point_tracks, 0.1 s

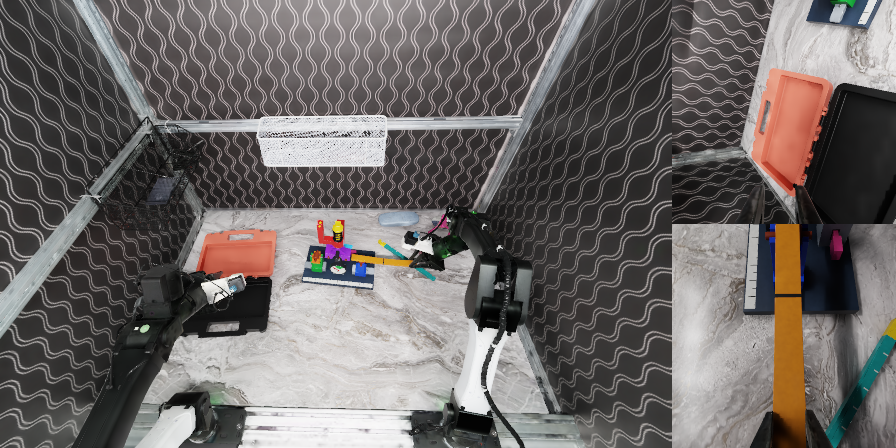R 244 121 905, -62 45 64, 14 -75 65, 19. L -304 144 747, 19 -24 95, 30 94 18, 22. Camera 870, -3 -66 -75
0: (446.1, 247.3, 0.828)
1: (413.4, 267.6, 0.892)
2: (412.9, 257.3, 0.918)
10: (188.2, 302.0, 0.633)
11: (222.5, 286.1, 0.751)
12: (216.7, 271.7, 0.743)

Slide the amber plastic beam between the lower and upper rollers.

0: (443.2, 245.2, 0.820)
1: (410.4, 262.6, 0.893)
2: (410.2, 257.3, 0.906)
10: (188.1, 302.0, 0.633)
11: (222.5, 286.1, 0.751)
12: (216.7, 271.7, 0.743)
